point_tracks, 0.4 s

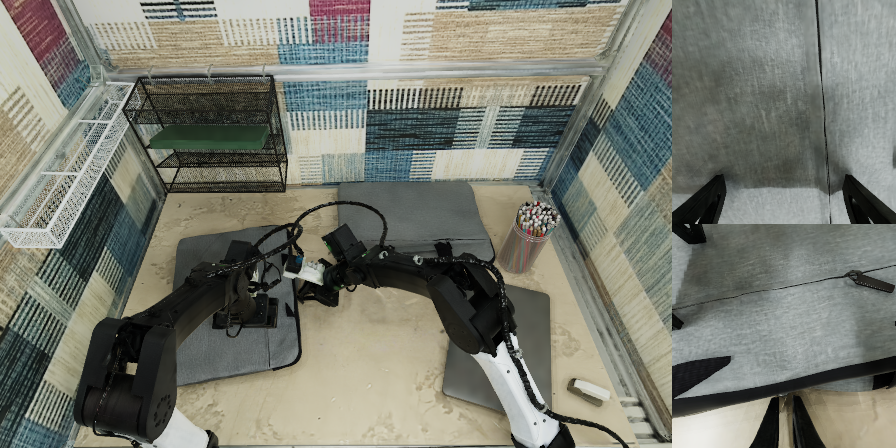R -78 169 970, -73 43 53, 5 -74 67, 10. L -188 217 906, 5 50 87, 100 -3 -4, 88. Camera 876, -3 -64 -77
0: (340.0, 276.2, 0.906)
1: (302.7, 299.9, 0.960)
2: (304.0, 289.1, 0.980)
10: (238.1, 303.4, 0.802)
11: (275.9, 320.7, 0.903)
12: (228.2, 321.5, 0.908)

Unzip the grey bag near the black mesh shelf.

0: (337.8, 257.2, 0.936)
1: (303.0, 282.0, 0.991)
2: (303.1, 275.2, 1.004)
10: (236.5, 309.9, 0.802)
11: (273.3, 330.9, 0.900)
12: (224.8, 331.7, 0.902)
